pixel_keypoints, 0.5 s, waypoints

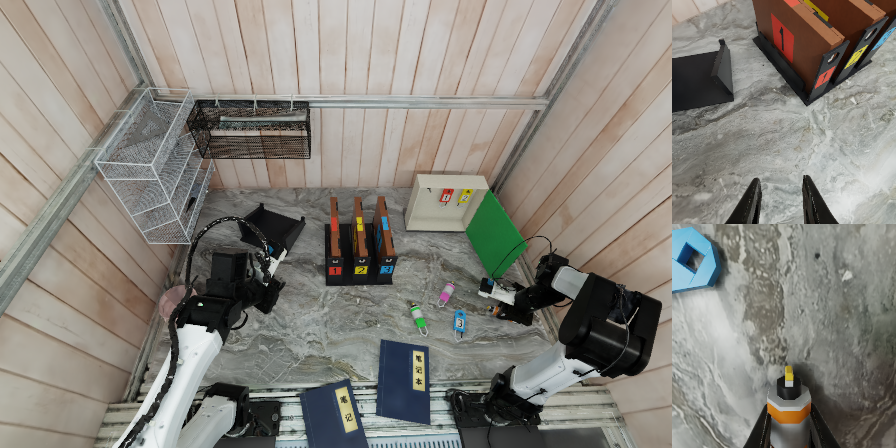R 477 255 905, -22 51 83, 46 -70 55, 25. L -146 141 761, 36 -4 93, 84 43 -31, 29. Camera 878, 1 -62 -78

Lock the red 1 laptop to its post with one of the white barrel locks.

R698608481665632491667623476 L409604500447593501434580498
